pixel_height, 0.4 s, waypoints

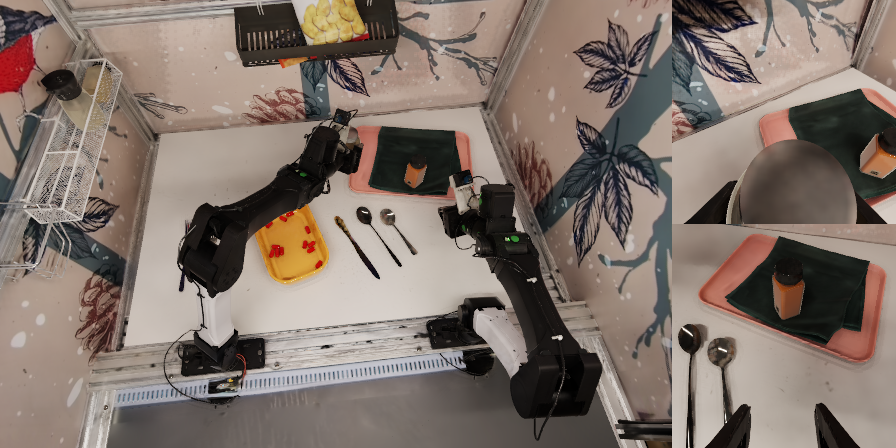R 266 792 467, -23 64 73, 95 0 30, 41. L 16 742 638, 41 40 82, 90 -1 -44, 64. Camera 945, -2 88 48, 100 2 0

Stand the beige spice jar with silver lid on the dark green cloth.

R450209153500500500501 L385151142506523497459
